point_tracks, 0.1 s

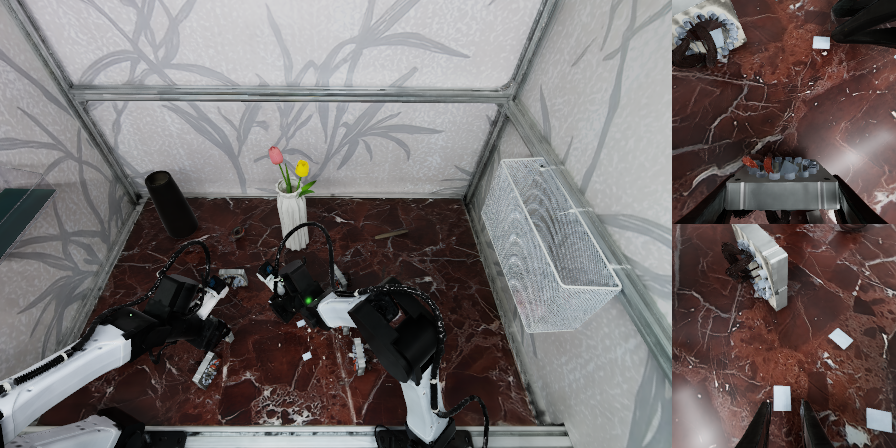R -160 195 919, -61 10 79, 58 -62 53, 24. L -291 244 830, 27 27 93, 86 36 -36, 67. Camera 867, 1 -64 -76
0: (299.5, 300.5, 0.824)
1: (270.5, 303.1, 0.908)
2: (281.5, 291.2, 0.931)
10: (181.3, 325.5, 0.719)
11: (229.1, 333.6, 0.814)
12: (202.4, 317.0, 0.845)

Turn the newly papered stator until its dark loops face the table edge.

0: (298.9, 299.9, 0.822)
1: (269.7, 302.5, 0.905)
2: (281.1, 290.3, 0.928)
10: (187.6, 324.2, 0.720)
11: (223.0, 319.4, 0.834)
12: (205.3, 315.6, 0.841)
